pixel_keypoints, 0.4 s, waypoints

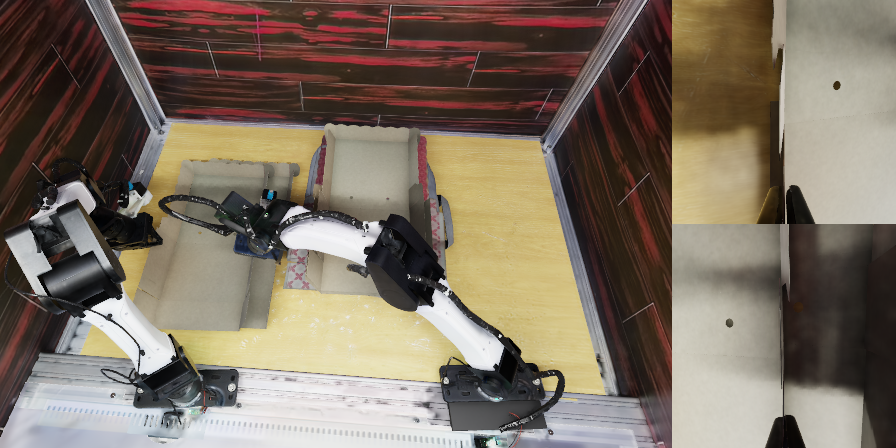R -185 51 953, -29 17 94, 94 21 26, 1. L -415 40 951, 34 31 89, 94 -17 -30, 2. Camera 889, -1 -54 -84

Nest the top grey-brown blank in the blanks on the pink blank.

R438482405426498418433499416 L276461410325491421319493419
